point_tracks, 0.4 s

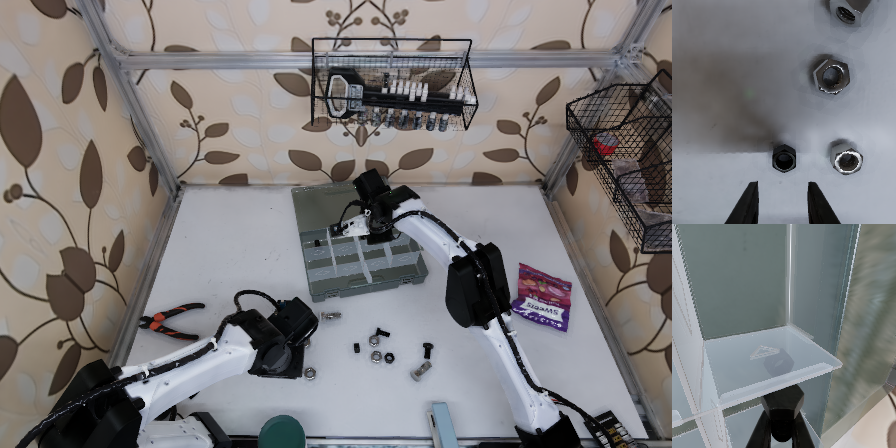R 95 16 1065, -7 22 97, -18 -96 21, 13. L -112 294 836, 1 47 88, 100 4 -3, 31. Camera 889, -1 -63 -77
0: (379.6, 219.4, 0.948)
1: (372.8, 235.9, 1.062)
2: (370.3, 224.0, 1.069)
10: (274.2, 354.3, 0.731)
11: (294.8, 365.7, 0.836)
12: (270.4, 364.3, 0.837)

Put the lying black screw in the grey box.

0: (377.8, 218.9, 0.953)
1: (370.7, 231.6, 1.069)
2: (369.2, 224.4, 1.072)
10: (273.4, 356.1, 0.730)
11: (294.5, 367.1, 0.835)
12: (270.0, 365.8, 0.837)
